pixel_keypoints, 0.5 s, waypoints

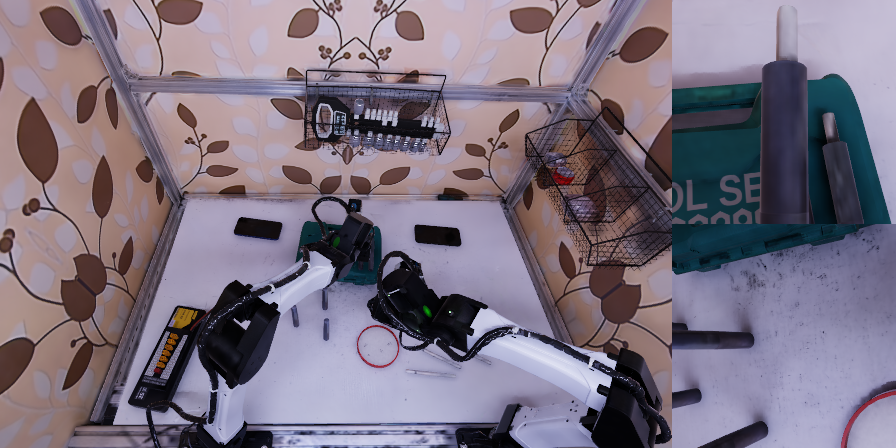R 95 189 816, -40 8 91, 84 43 32, 24. L 51 40 943, 20 -17 96, 97 13 -18, 13. Camera 909, 3 -63 -77

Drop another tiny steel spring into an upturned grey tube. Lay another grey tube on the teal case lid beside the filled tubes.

R562649528534650530547661515 L517544540520539542513537536
